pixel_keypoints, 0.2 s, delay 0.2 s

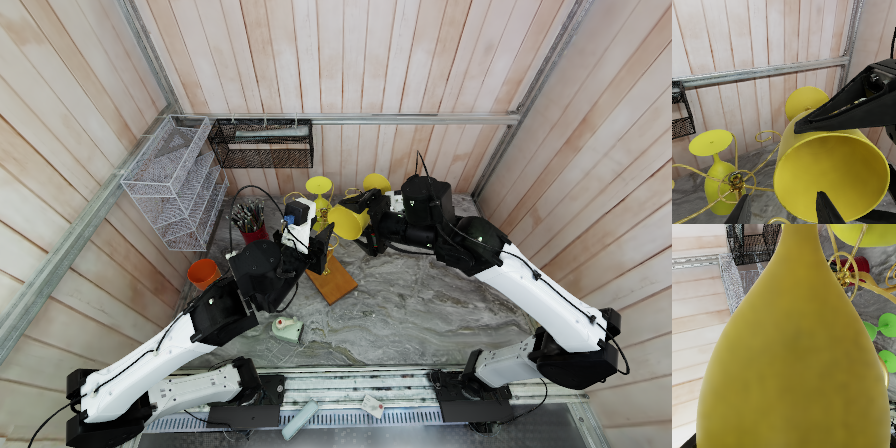R 28 -11 587, -78 -15 61, 26 81 53, 79. L -29 0 554, 48 -64 59, 88 36 -32, 36. Camera 882, 0 -63 -78

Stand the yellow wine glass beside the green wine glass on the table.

R567502493510460493518511487 L451568501499510499473493502
